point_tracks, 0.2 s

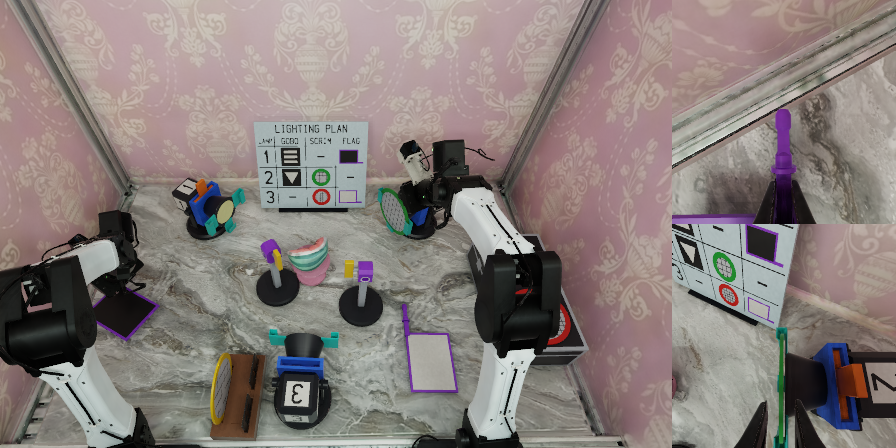R 165 -72 954, -35 -4 94, 88 -35 31, 19. L -534 135 959, -53 35 78, 46 -65 60, 10. Camera 879, 1 -63 -77
0: (434.4, 192.0, 0.841)
1: (398.5, 196.5, 0.948)
2: (412.0, 191.1, 0.960)
10: (117.9, 267.2, 0.866)
11: (117.6, 275.8, 0.968)
12: (107.7, 285.0, 0.950)

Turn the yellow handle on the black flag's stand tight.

0: (434.4, 192.1, 0.841)
1: (398.6, 196.5, 0.948)
2: (412.0, 191.1, 0.960)
10: (115.7, 261.2, 0.855)
11: (113.3, 269.8, 0.954)
12: (106.7, 276.1, 0.943)
